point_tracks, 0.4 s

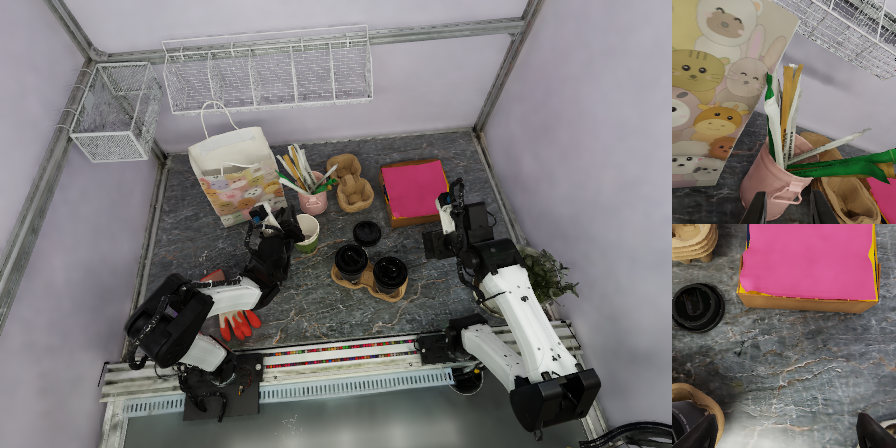R 265 32 888, -10 -12 99, 98 -21 7, 82. L -131 -35 934, 7 -83 56, 88 -21 -42, 26. Camera 979, -2 -49 -87
0: (462.0, 244.9, 0.770)
1: (421.3, 240.9, 0.885)
2: (459.9, 232.4, 0.892)
10: (279.8, 250.0, 0.868)
11: (293.9, 208.8, 0.925)
12: (279.9, 212.8, 0.944)

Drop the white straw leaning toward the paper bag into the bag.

0: (462.6, 243.8, 0.772)
1: (421.0, 238.8, 0.885)
2: (459.4, 230.2, 0.894)
10: (295.4, 228.8, 0.885)
11: (295.5, 190.1, 0.949)
12: (283.1, 198.7, 0.965)
